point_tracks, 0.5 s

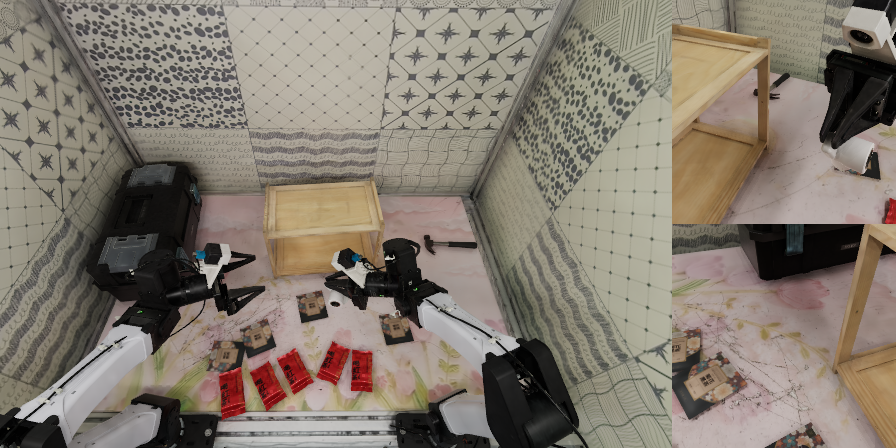R -11 137 780, -92 4 40, 24 -75 62, 12. L -181 109 723, 92 -20 34, 38 69 -61, 86. Camera 882, 2 -63 -78
0: (380.6, 284.1, 0.732)
1: (329.5, 288.3, 0.770)
2: (332.9, 276.5, 0.790)
10: (194.9, 288.8, 0.682)
11: (259.2, 293.9, 0.691)
12: (248.0, 255.6, 0.755)

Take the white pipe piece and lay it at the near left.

0: (378.1, 278.8, 0.700)
1: (321.0, 278.3, 0.689)
2: (322.2, 267.6, 0.705)
10: (204.8, 287.1, 0.679)
11: (264.5, 304.8, 0.661)
12: (264.3, 260.9, 0.729)
